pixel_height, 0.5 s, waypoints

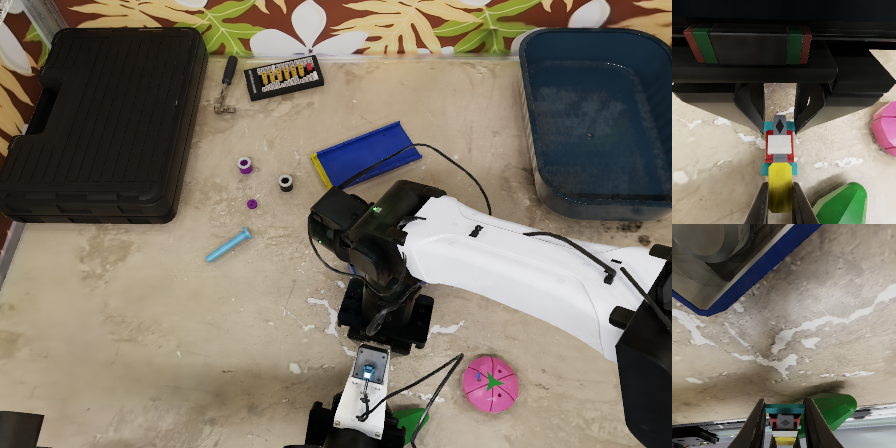R 30 647 169, -8 96 -27, 96 0 -28, 27. L 14 641 113, 21 66 72, 96 -1 -27, 16. Camera 703, -3 88 48, 100 4 0

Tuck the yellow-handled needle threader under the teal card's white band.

R379348056501500499493 L368393062500500500510
